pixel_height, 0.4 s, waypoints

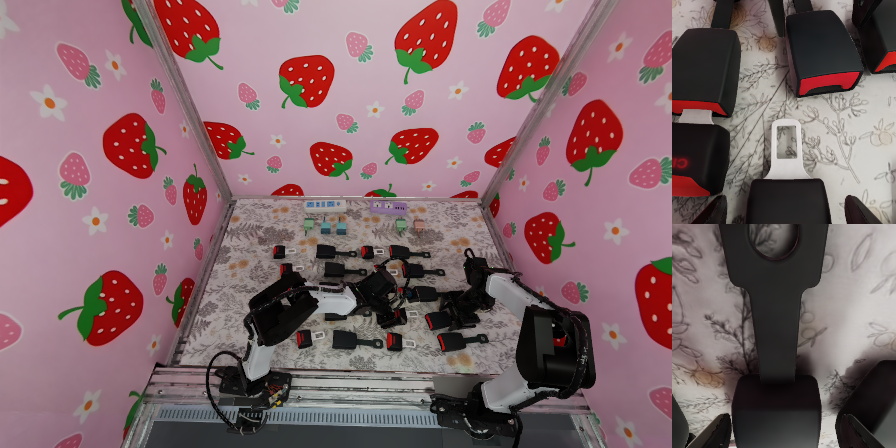R 346 868 315, -29 95 -7, 20 -1 -98, 64. L 198 866 335, 72 70 4, 5 0 -100, 69. Camera 903, -1 78 63, 100 1 0

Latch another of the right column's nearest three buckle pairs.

R446319022499501500499 L398314018499498501501
